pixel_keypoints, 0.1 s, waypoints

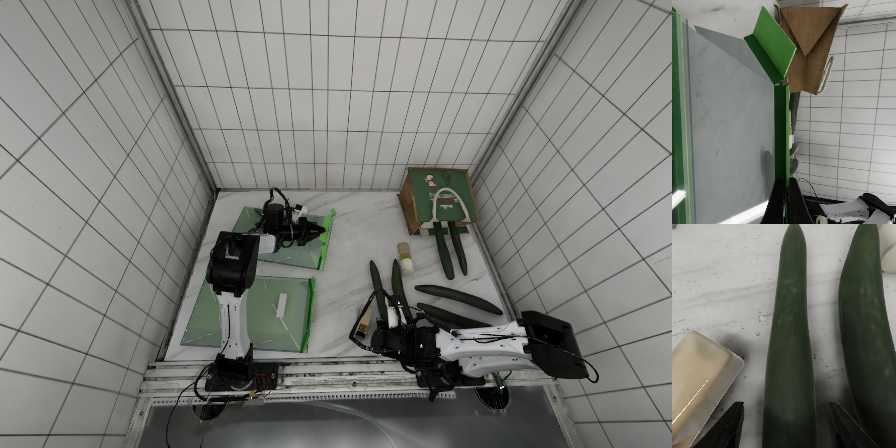R 164 305 875, -16 -14 98, 98 -12 14, 58. L -51 24 1001, 94 -4 34, 25 -57 -78, 1. Camera 909, 3 -61 -79

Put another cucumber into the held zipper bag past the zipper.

R565673514537647511563640513 L454512502486509505486511496
